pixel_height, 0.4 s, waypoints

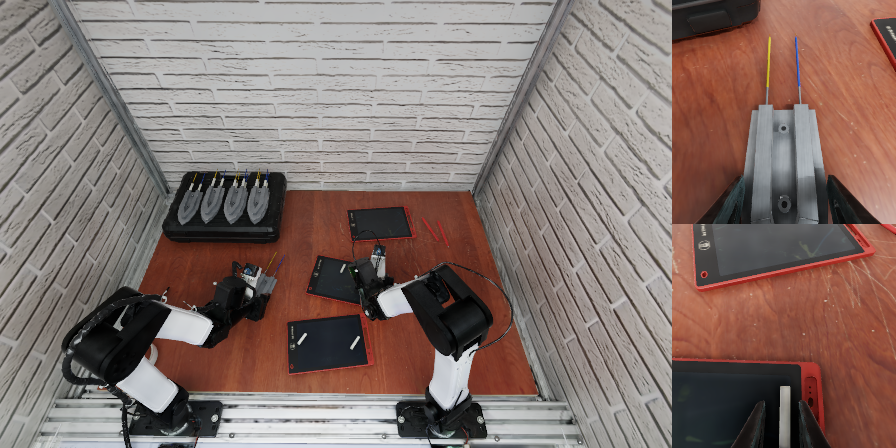R 126 889 515, 16 65 74, 98 -1 -20, 22. L -223 891 453, 24 66 71, 95 0 -32, 57. Camera 910, 1 78 63, 100 -1 0

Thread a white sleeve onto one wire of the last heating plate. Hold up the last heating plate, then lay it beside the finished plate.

R376277019499500499501 L258293018500501500501
